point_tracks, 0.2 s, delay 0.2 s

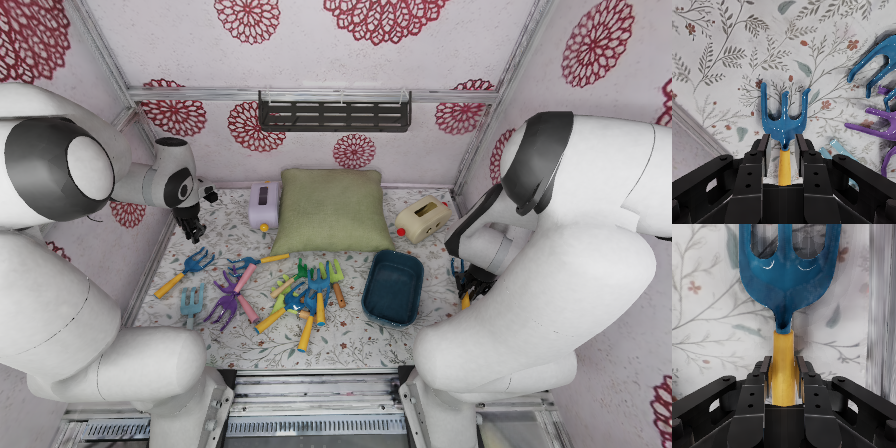R 410 221 898, -10 76 64, 98 20 -8, 21. L -457 39 914, -18 73 66, 82 48 -31, 23. Camera 868, 1 -63 -78
0: (483.7, 269.5, 0.821)
1: (460.6, 293.5, 0.900)
2: (473.9, 296.3, 0.897)
10: (186.0, 207.4, 0.834)
11: (196.8, 239.7, 0.907)
12: (187.8, 233.1, 0.920)

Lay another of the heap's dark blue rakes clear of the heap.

0: (481.1, 270.4, 0.824)
1: (460.8, 294.7, 0.902)
2: (467.2, 296.1, 0.900)
10: (186.0, 207.3, 0.834)
11: (196.7, 239.6, 0.907)
12: (187.8, 233.0, 0.920)
